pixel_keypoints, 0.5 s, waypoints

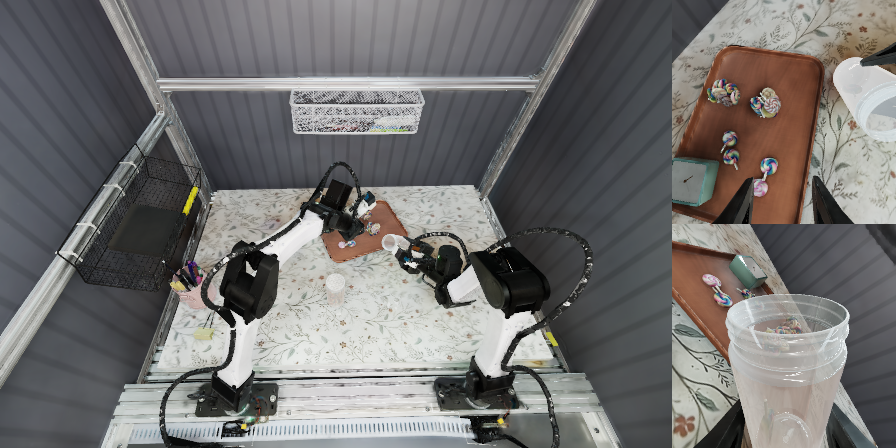R 217 72 963, -57 -48 66, 45 -86 -23, 54. L 69 8 930, 53 16 84, 55 69 -47, 39. Camera 876, 0 -63 -78

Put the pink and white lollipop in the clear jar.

R593564500560544498570521502 L488487586505527562500504575
